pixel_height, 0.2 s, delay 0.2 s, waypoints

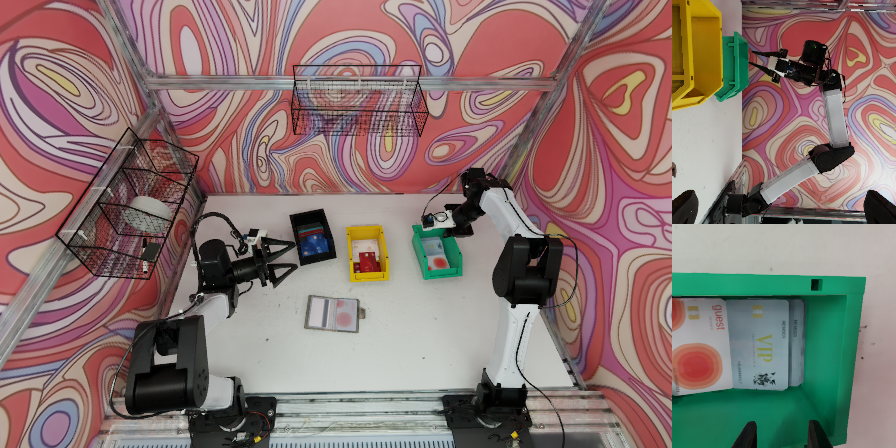R 341 772 611, -22 95 23, -11 -26 96, 30. L -115 666 444, 93 4 35, 4 -100 3, 90. Camera 878, 0 77 64, 100 0 0

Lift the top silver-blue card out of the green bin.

R442236085493499506501 L291257211501501500501
